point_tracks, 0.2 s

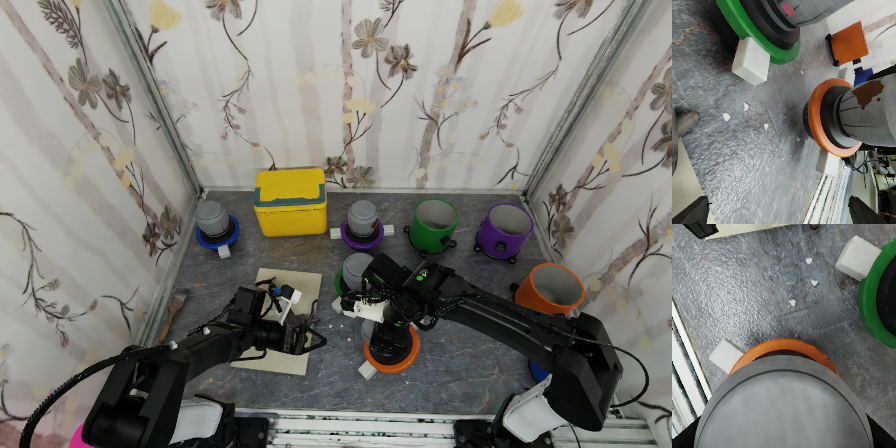R 105 240 810, -20 57 80, 28 -74 61, 88. L -59 279 863, 86 25 44, 50 -22 -84, 99. Camera 920, -1 -63 -77
0: (401.3, 310.2, 0.714)
1: (377.8, 353.5, 0.777)
2: (387.5, 309.2, 0.842)
10: (263.9, 334.4, 0.810)
11: (322.9, 341.6, 0.813)
12: (301.0, 338.9, 0.914)

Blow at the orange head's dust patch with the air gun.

0: (406.9, 299.9, 0.696)
1: (383.3, 347.5, 0.749)
2: (376.5, 308.4, 0.807)
10: (263.9, 334.4, 0.810)
11: (322.9, 341.6, 0.813)
12: (301.1, 339.0, 0.913)
